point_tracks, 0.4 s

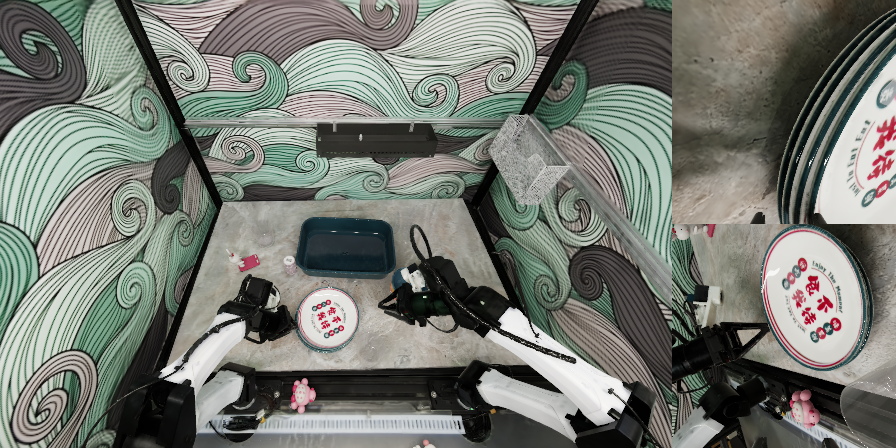R 129 216 703, -72 28 64, 64 63 44, 27. L -134 315 827, 50 44 75, 81 -55 -22, 24. Camera 884, 0 -65 -76
0: (429.5, 303.3, 0.627)
1: (380.8, 303.2, 0.693)
2: (390.9, 312.1, 0.714)
10: (264.1, 321.1, 0.737)
11: (297.2, 324.5, 0.822)
12: (286.1, 331.2, 0.832)

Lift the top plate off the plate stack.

0: (429.5, 303.3, 0.627)
1: (380.9, 303.4, 0.693)
2: (390.8, 312.1, 0.714)
10: (264.2, 320.9, 0.737)
11: (299.2, 323.0, 0.821)
12: (284.4, 332.0, 0.834)
